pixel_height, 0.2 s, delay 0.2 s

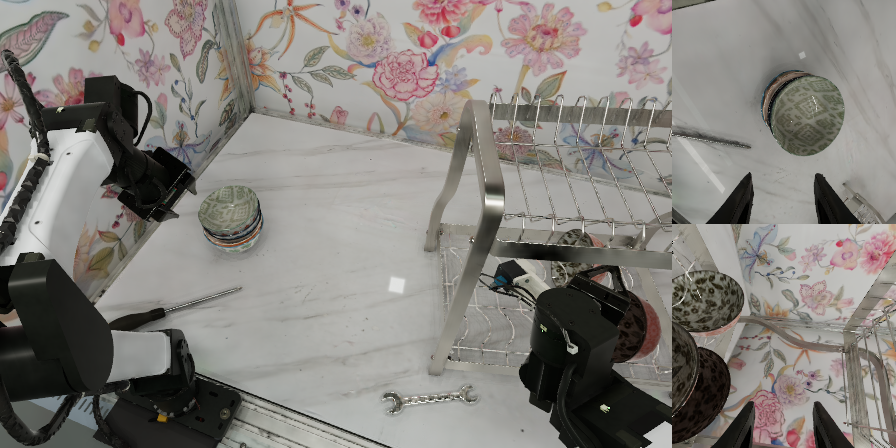R 343 494 313, 67 11 73, 4 -99 12, 41. L -270 515 493, 15 90 41, 59 -41 69, 44. Camera 717, -2 76 65, 100 2 0

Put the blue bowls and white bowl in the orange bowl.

done
